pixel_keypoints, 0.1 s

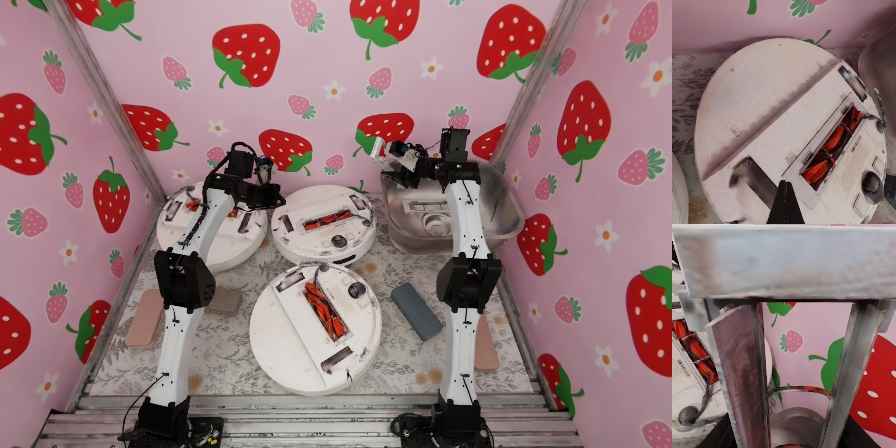R 149 -167 935, -75 -21 63, 35 -93 12, 61. L -165 -68 1028, 55 12 83, 83 -5 -55, 0. Camera 908, 1 -65 -76

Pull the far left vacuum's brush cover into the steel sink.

R597424510557438523563405519 L417459510448470512442470511
